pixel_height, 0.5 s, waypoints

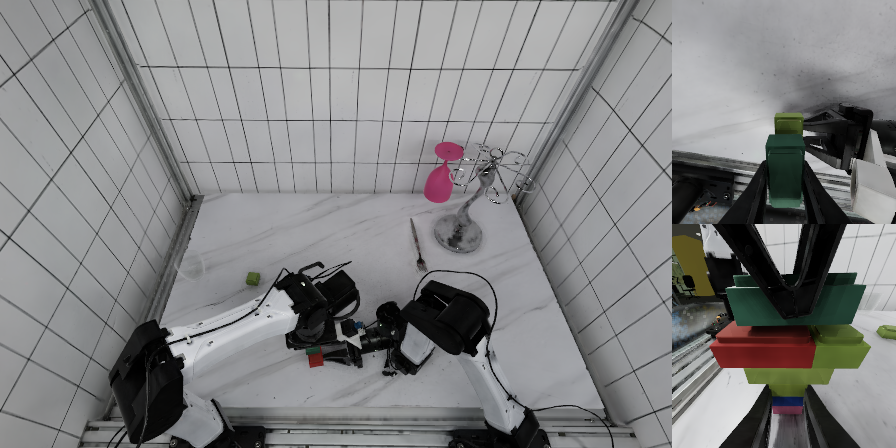R -34 853 315, -98 10 -18, -18 1 98, 31. L -58 767 312, -4 99 16, 98 1 18, 31. Camera 893, 0 76 64, 100 0 0

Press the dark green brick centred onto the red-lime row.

R323351040500500500469 L313339120498502499469
